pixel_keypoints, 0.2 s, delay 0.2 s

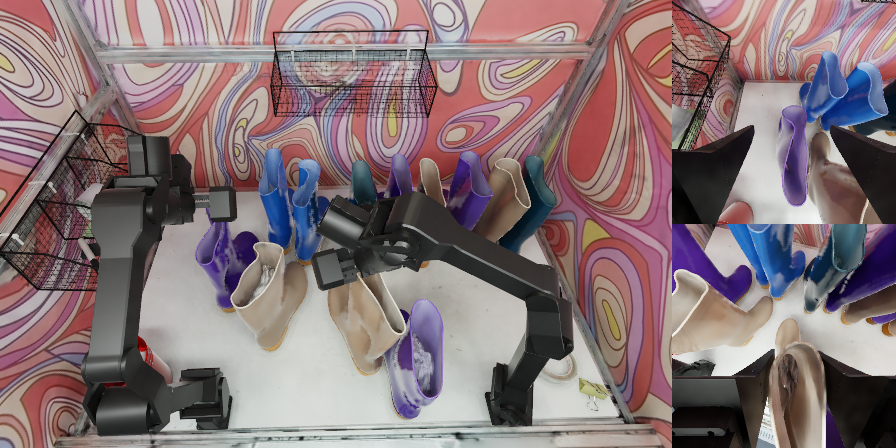R 42 75 694, -18 23 95, 94 -23 24, 37. L -269 -37 721, -1 -8 100, 100 -4 1, 86. Camera 874, -1 -64 -77

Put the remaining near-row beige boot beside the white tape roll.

R564470534531504527539498518 L335475500387470500336473500
